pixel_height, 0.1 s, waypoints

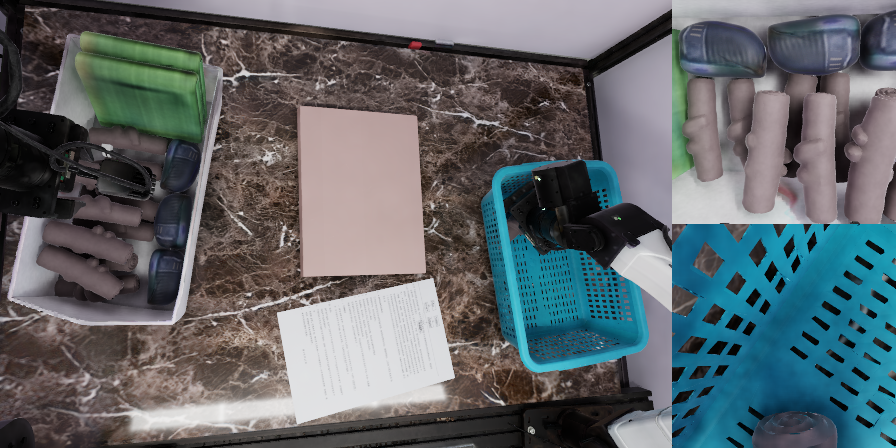R 526 672 127, 28 92 28, 67 2 -74, 76. L -199 519 118, 16 99 6, -12 8 -99, 51. Camera 702, 22 97 14, 98 -22 0

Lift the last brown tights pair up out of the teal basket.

R522215027499500499501 L080176182502500500499
